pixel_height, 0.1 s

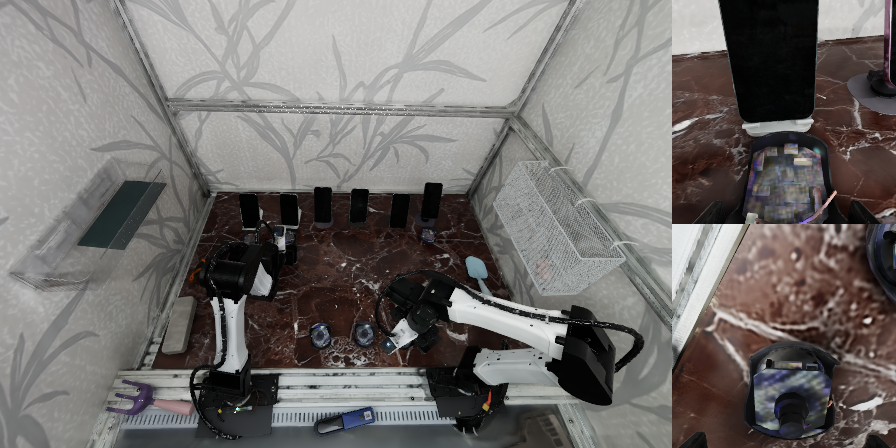R 229 788 249, 0 100 1, -57 -1 82, 84. L -164 824 582, 14 31 94, 99 1 -15, 69. Camera 854, 2 78 63, 100 -3 0

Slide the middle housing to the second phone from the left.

R404334053501506501500 L285243034499500500512
